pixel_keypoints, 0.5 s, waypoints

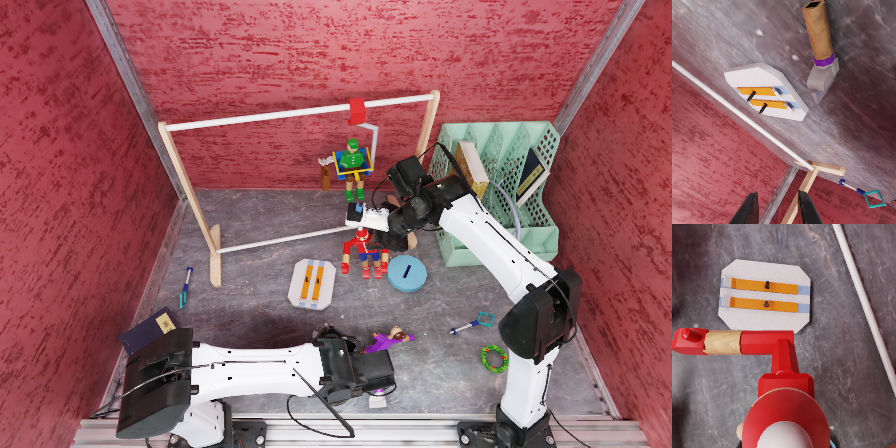R 83 38 824, -52 40 76, 8 -86 51, 26. L -30 245 767, -16 -13 98, -64 77 0, 23. Camera 890, 2 -63 -77

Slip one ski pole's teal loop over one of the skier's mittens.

R520499574482531551484521537 L457703532448709513453683528
